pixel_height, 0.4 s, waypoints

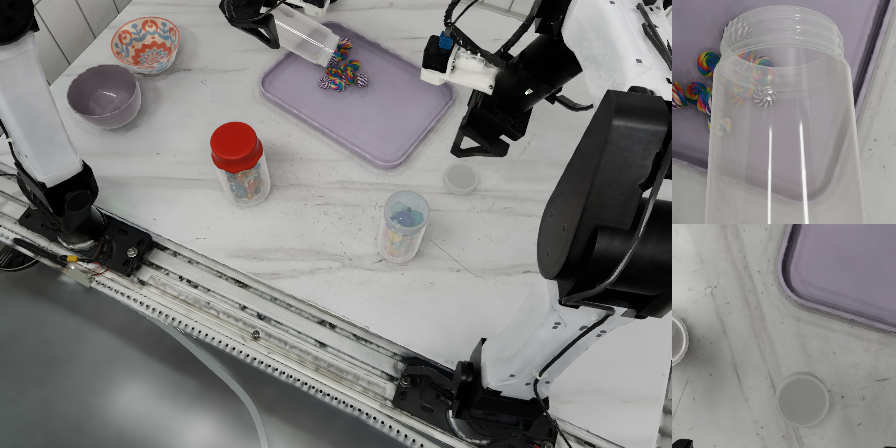R 178 527 415, -35 92 15, 38 -1 92, 81. L -84 522 598, 33 94 7, -36 20 -91, 54. Camera 681, 0 89 45, 100 0 0

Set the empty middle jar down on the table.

R449103215517501543501 L295029204486506451495
